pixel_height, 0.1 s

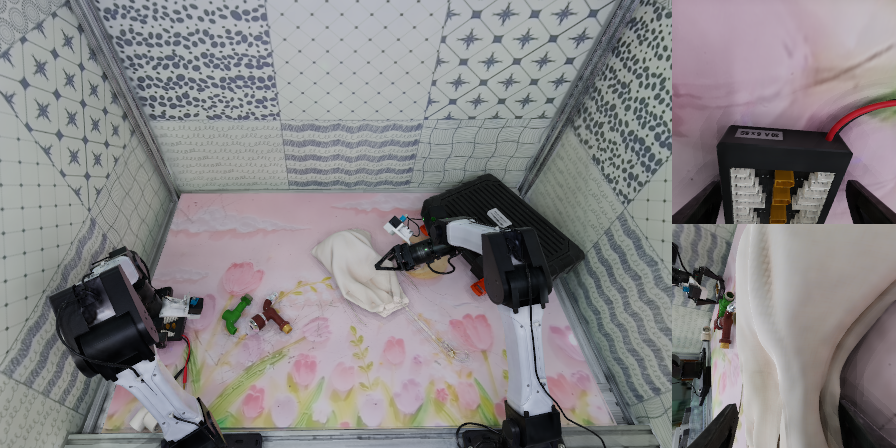R 130 843 553, -88 46 -10, 36 80 49, 70. L -420 865 390, 2 100 -3, 17 -4 -99, 86. Camera 883, 0 77 64, 100 0 0

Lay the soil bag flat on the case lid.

R383268038500499499501 L164326017502500501501
